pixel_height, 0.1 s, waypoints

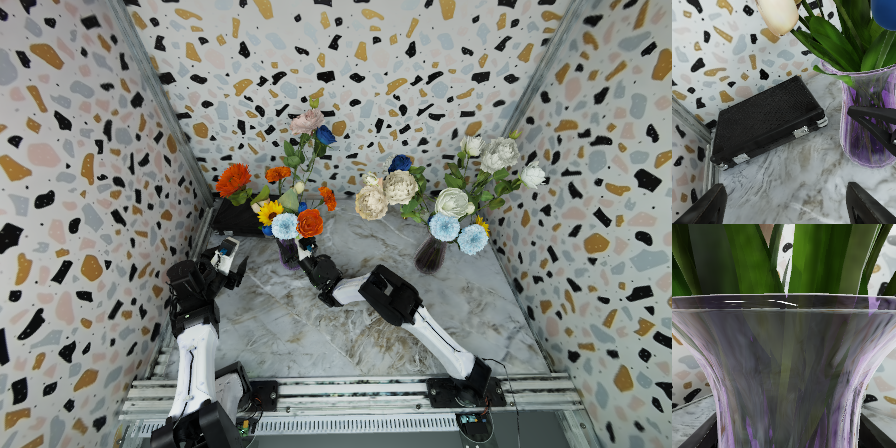R -147 733 560, -61 -31 73, 77 0 64, 75. L -284 660 441, 19 27 94, 90 34 -28, 71. Camera 881, 1 76 64, 100 -1 0

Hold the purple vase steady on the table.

R288237146502509501494 L237246286510550518499
